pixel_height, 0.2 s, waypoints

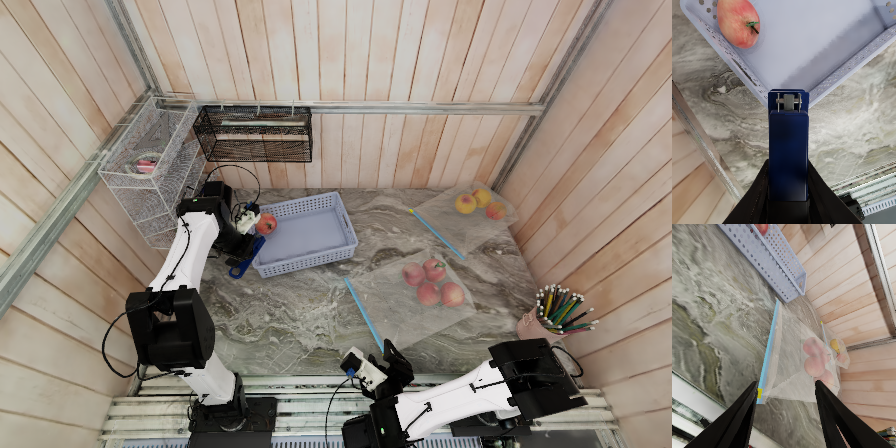R 112 753 225, -5 40 91, 59 -73 36, 59. L -244 699 468, 12 96 24, 92 -1 -39, 32. Camera 882, 1 77 63, 100 -1 0

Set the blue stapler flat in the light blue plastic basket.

R379352138497497507501 L256238187501496502490
